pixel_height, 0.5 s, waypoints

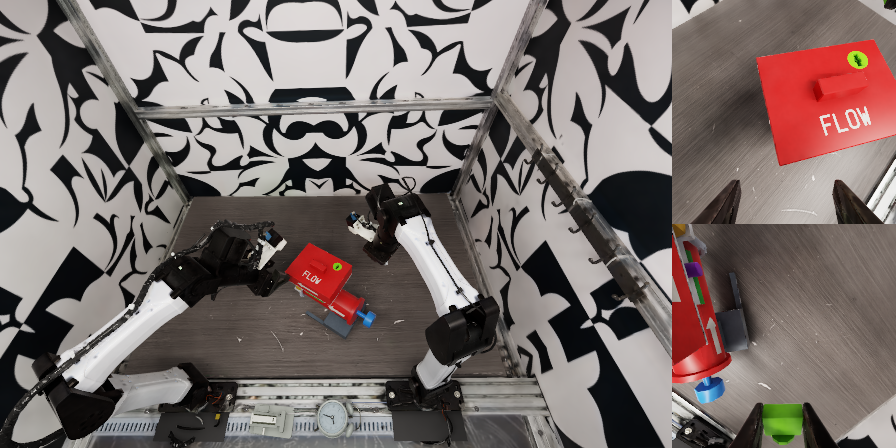R 101 687 439, -9 98 20, 65 -10 75, 25. L -166 672 381, 53 73 43, 69 -7 -72, 63. Camera 921, -2 78 62, 100 2 0

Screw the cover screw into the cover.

R361245293547502569475 L275263280529529474501
